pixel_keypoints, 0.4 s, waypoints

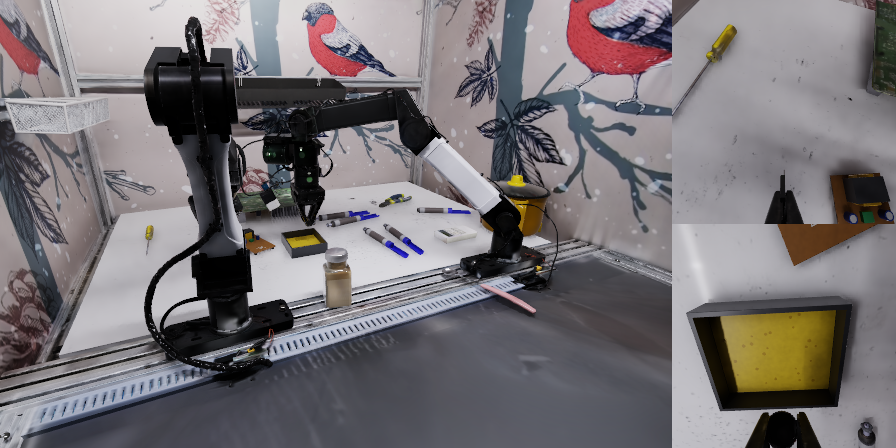R -71 -12 895, 0 93 37, -32 -35 88, 18. L -302 -14 842, -46 37 81, 75 -32 57, 3. Camera 390, 0 -93 -37

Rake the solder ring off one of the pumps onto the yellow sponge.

R477423514479495517479489510 L384459500379490498372492503
